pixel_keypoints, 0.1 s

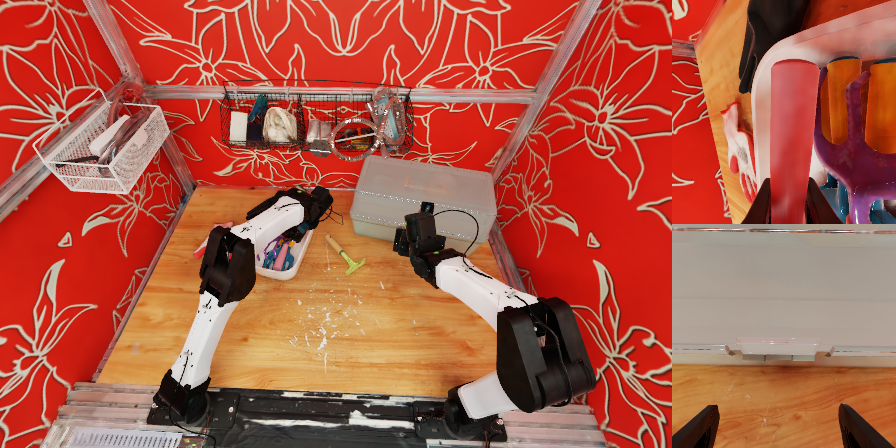R 230 42 829, 19 -19 96, 97 17 -16, 80. L -180 13 920, -58 14 80, 68 62 39, 20. Camera 794, -1 -65 -76

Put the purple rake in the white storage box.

R584539500561517501600526499 L461500511445510506441504514
